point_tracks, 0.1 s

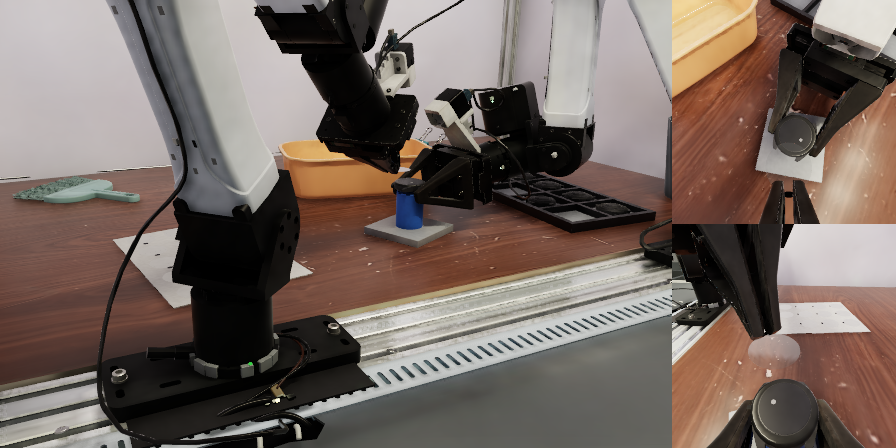R 98 -43 792, -86 31 -41, -50 -27 83, 39. L 63 -75 739, 36 48 80, 86 15 -49, 6. Camera 266, 0 -95 -32
0: (483.2, 165.3, 0.842)
1: (426.6, 195.6, 0.768)
2: (399.1, 185.2, 0.817)
10: (354.9, 96.9, 0.644)
11: (398.8, 162.9, 0.733)
12: (379.0, 160.6, 0.746)

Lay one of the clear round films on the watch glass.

0: (483.2, 165.2, 0.842)
1: (425.3, 195.1, 0.770)
2: (400.3, 185.7, 0.815)
10: (360.4, 91.3, 0.655)
11: (408.3, 150.7, 0.744)
12: (393.0, 148.5, 0.756)
